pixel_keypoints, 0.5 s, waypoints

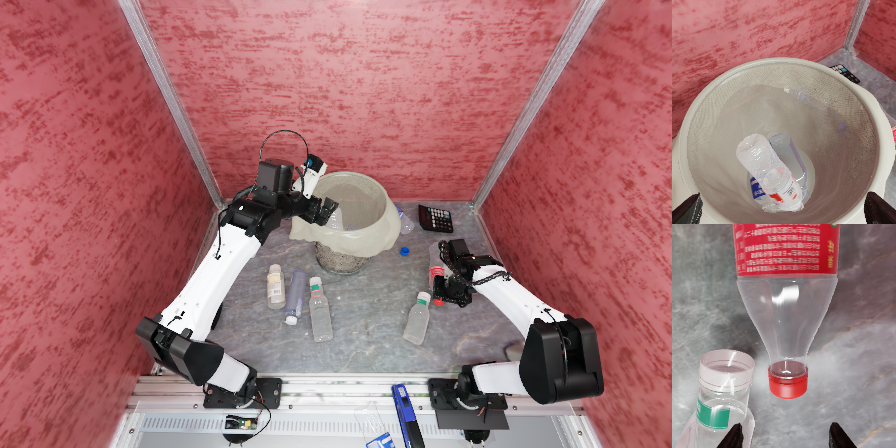R 337 230 850, 3 52 85, 98 17 -13, 43. L -40 -68 707, 53 -20 82, 79 47 -40, 89. Camera 882, 1 -64 -77

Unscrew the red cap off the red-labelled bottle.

R614600562593614554610619556 L454471500502476498468447502
